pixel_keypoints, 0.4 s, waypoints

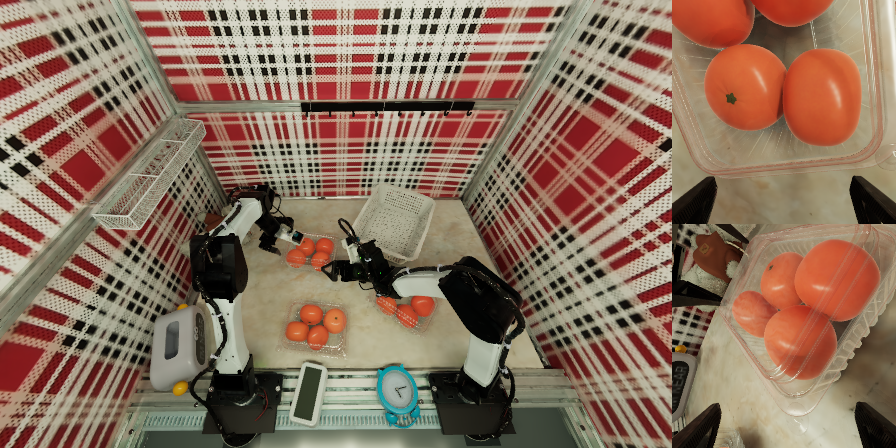R -7 157 807, -76 3 64, 64 12 76, 94. L -194 67 862, 26 55 79, -38 81 -44, 94. Camera 796, 0 -64 -77

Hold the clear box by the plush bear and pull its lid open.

R526571500487567500508566500 L433500498441546497456508499
